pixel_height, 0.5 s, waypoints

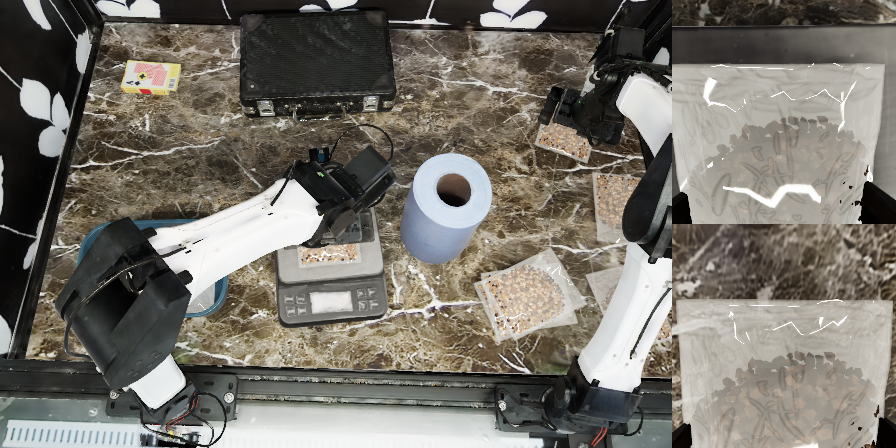R 461 806 501, 13 95 29, 92 -1 -38, 93. L -11 754 271, -3 97 24, 99 0 10, 94. Camera 821, 1 94 35, 100 -1 0

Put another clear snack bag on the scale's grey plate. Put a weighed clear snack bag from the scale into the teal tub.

R571126018499500500452 L325228069500500501451
